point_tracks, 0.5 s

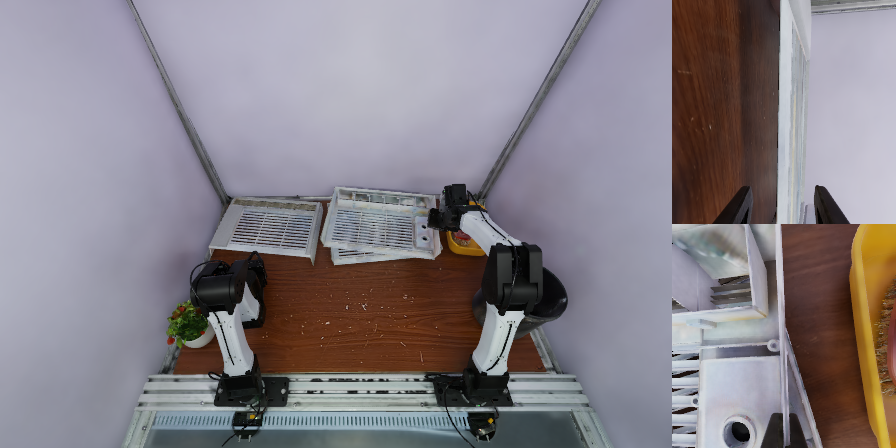R 368 -4 1000, 0 10 99, 97 22 -2, 4. L -289 125 977, -19 -63 76, -2 -77 -64, 41. Camera 891, -2 -63 -78
0: (448.7, 219.0, 0.881)
1: (432.0, 222.1, 1.000)
2: (438.4, 223.6, 1.000)
10: (254.8, 284.8, 0.886)
11: (254.3, 252.5, 0.958)
12: (257.9, 264.0, 0.997)

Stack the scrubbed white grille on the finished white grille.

0: (447.1, 218.1, 0.887)
1: (432.9, 221.4, 1.007)
2: (438.3, 222.5, 1.005)
10: (255.2, 286.4, 0.888)
11: (254.6, 254.3, 0.960)
12: (258.3, 266.1, 0.999)
